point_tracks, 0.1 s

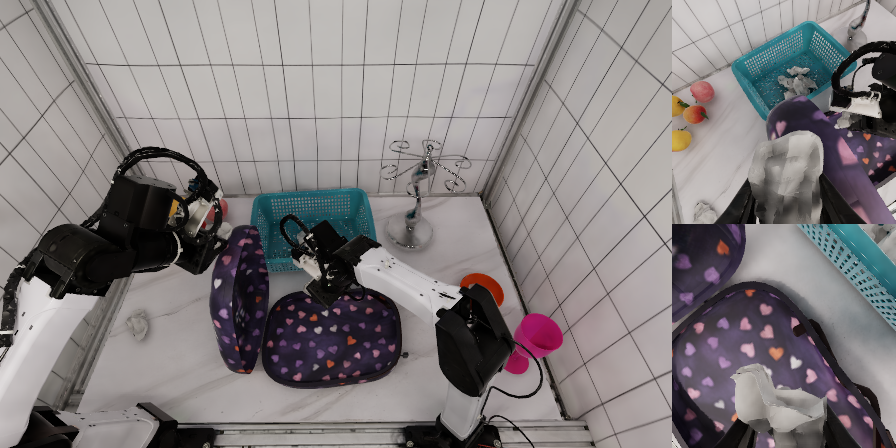R -32 165 850, -29 45 84, 63 -58 53, 40. L -226 30 650, 29 -3 96, 88 40 -26, 39. Camera 887, 0 -64 -76
0: (337.3, 276.6, 0.749)
1: (314.3, 301.5, 0.835)
2: (330.4, 284.6, 0.866)
10: (163.1, 246.5, 0.535)
11: (225.6, 247.0, 0.642)
12: (200.3, 234.0, 0.658)

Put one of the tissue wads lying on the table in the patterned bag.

0: (335.4, 289.0, 0.758)
1: (308.8, 302.3, 0.848)
2: (312.7, 295.4, 0.860)
10: (161.7, 258.0, 0.474)
11: (235.2, 246.7, 0.571)
12: (227.7, 239.0, 0.578)
